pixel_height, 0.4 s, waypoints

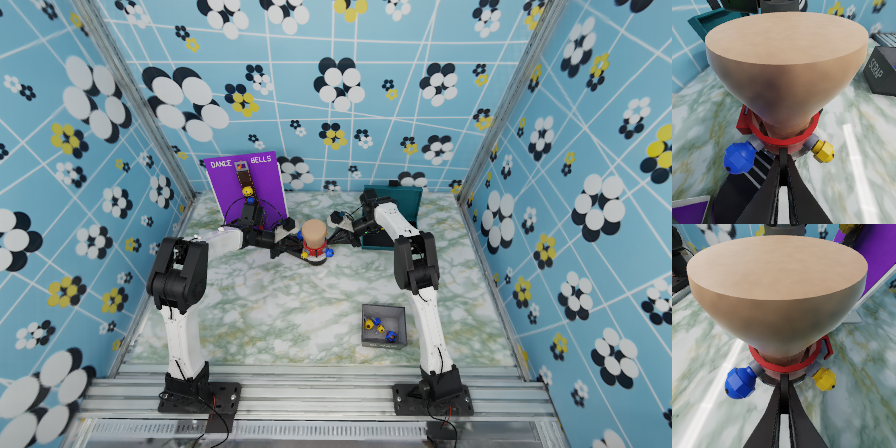R -14 793 565, -85 50 -14, -17 -1 99, 8. L -128 794 548, 86 49 14, 15 3 -99, 8. Camera 880, 0 78 63, 100 0 0

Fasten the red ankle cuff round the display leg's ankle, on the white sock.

R332244086496498499492 L300248083495502497492
